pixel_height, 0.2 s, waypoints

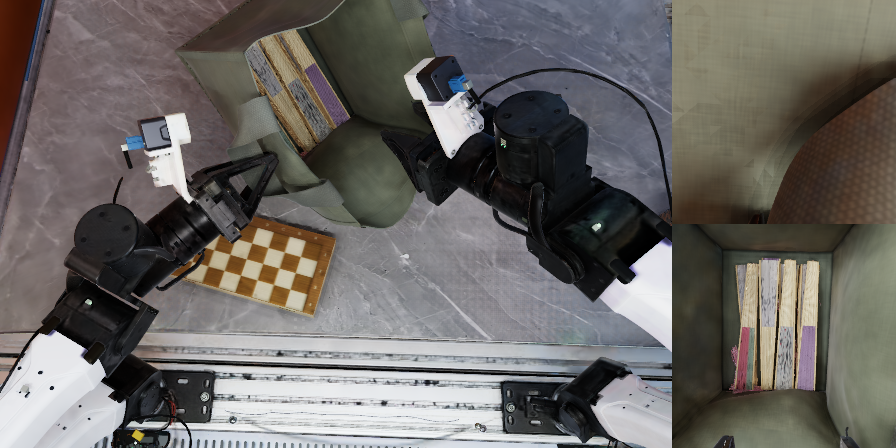R 75 552 298, -62 43 66, 73 -1 69, 48. L -86 563 256, 73 1 68, 44 -77 -46, 18. Camera 817, -1 95 31, 100 1 0

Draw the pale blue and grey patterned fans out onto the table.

R400129254500500501499 L264163252497499500482
